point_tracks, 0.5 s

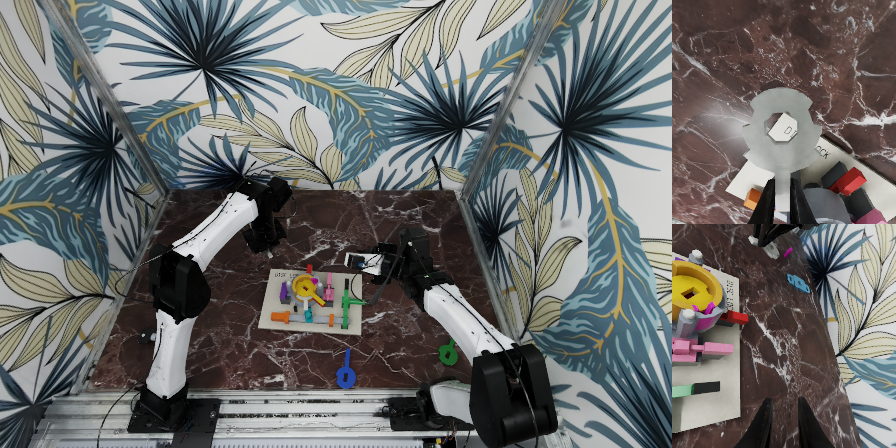R 65 86 841, -67 -15 72, 17 -98 -4, 19. L -194 77 906, -7 59 81, 85 -39 36, 10. Camera 890, 1 -62 -79
0: (397.2, 267.6, 0.754)
1: (359.0, 263.8, 0.842)
2: (361.7, 249.2, 0.840)
10: (263.3, 226.5, 0.810)
11: (272.9, 248.7, 0.912)
12: (263.2, 253.2, 0.901)

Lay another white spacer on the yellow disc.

0: (399.6, 283.5, 0.803)
1: (362.0, 276.1, 0.886)
2: (364.7, 262.2, 0.882)
10: (277.2, 237.7, 0.762)
11: (286.1, 262.4, 0.859)
12: (278.9, 264.6, 0.854)
